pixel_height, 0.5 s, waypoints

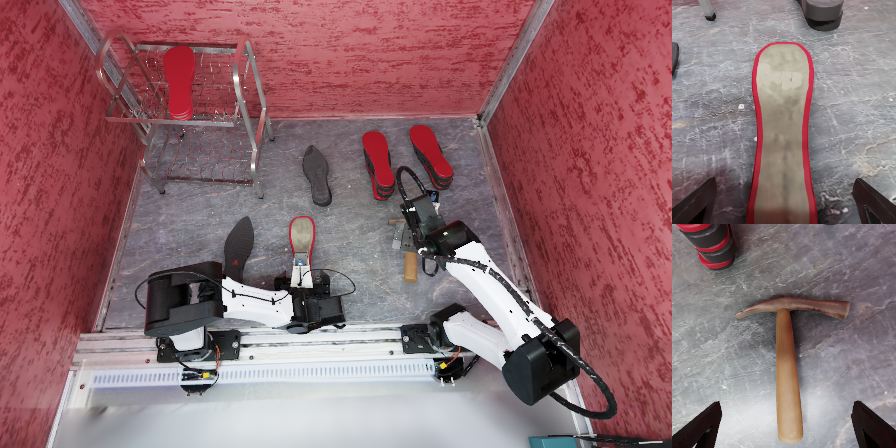R 221 824 385, 9 87 48, 98 -1 -18, 94. L -81 920 318, -5 58 81, 100 3 4, 94. Camera 955, 1 89 46, 100 -1 0

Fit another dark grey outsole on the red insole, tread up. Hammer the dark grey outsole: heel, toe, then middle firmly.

R420238132500500500501 L274264091464496512501
